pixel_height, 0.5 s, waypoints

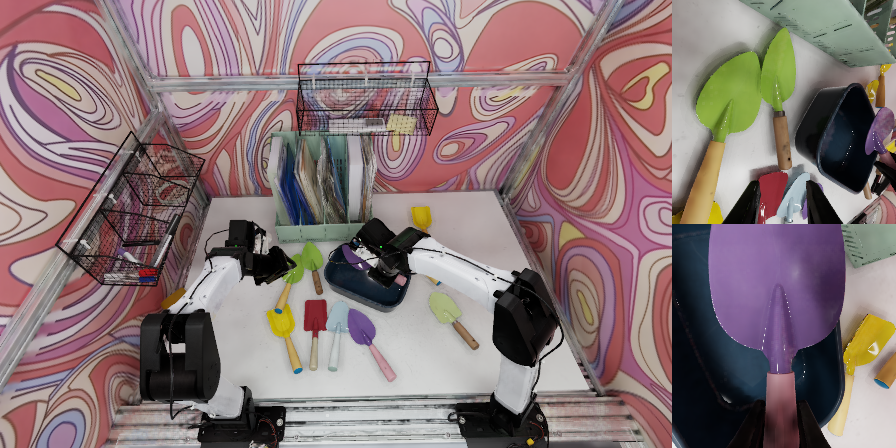R 121 763 449, 1 93 36, 59 -29 75, 21. L -148 753 457, 52 76 38, 76 -62 19, 31. Camera 872, -1 78 63, 100 2 0

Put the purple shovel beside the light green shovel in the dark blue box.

R380273083492502507485 L292270109500500500499
